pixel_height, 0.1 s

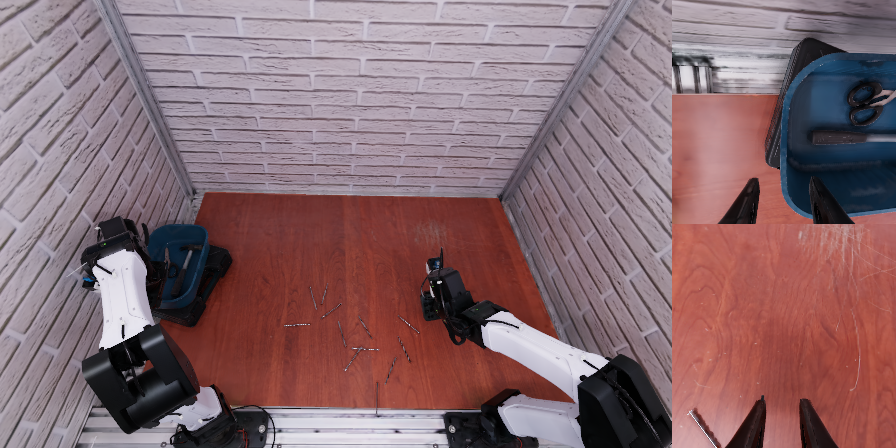R 287 807 405, 3 78 63, 98 -15 13, 23. L -410 721 354, -21 97 13, -2 -13 99, 35. Camera 887, 2 78 63, 100 -3 0

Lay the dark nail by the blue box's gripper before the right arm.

R429312069473498496499 L154296167500500500501
